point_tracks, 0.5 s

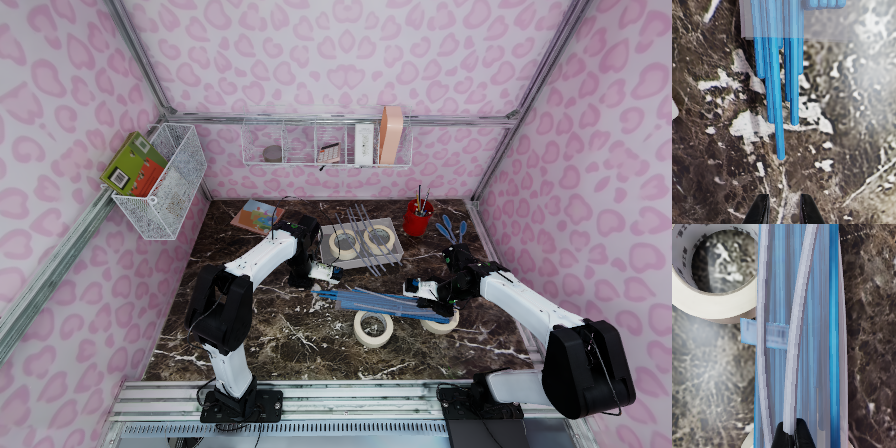R 248 236 821, -47 50 72, 13 -77 62, 2. L -83 183 852, 14 66 74, -15 75 -64, 18. Camera 871, 0 -64 -77
0: (452.4, 291.1, 0.734)
1: (420.9, 308.2, 0.814)
2: (420.5, 301.0, 0.828)
10: (299.6, 262.4, 0.763)
11: (307.5, 289.9, 0.840)
12: (310.1, 278.8, 0.864)

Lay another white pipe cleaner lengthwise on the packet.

0: (452.7, 294.5, 0.742)
1: (421.2, 312.5, 0.817)
2: (420.3, 305.9, 0.830)
10: (299.6, 262.4, 0.763)
11: (307.5, 290.0, 0.840)
12: (310.1, 278.7, 0.865)
